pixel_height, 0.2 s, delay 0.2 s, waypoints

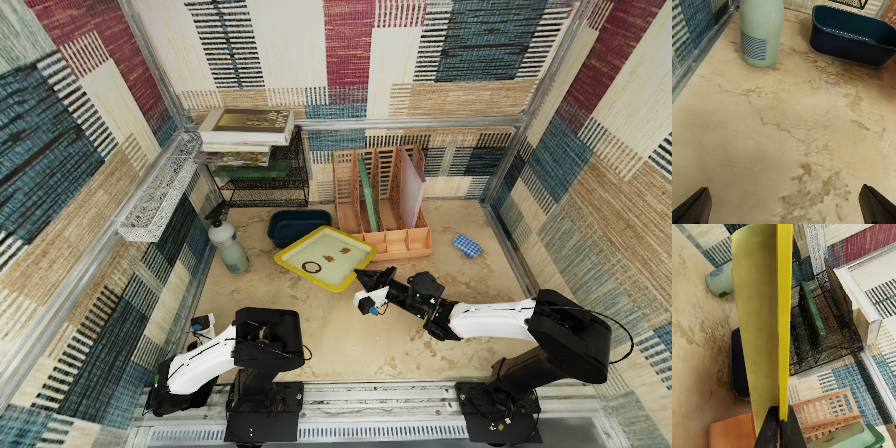R 42 667 414, -83 2 55, 22 -91 36, 4. L -315 764 290, 0 48 88, 98 -19 10, 92. Camera 882, -2 75 67, 100 3 0

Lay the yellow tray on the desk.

R359295165523468474496 L227333119500500500500
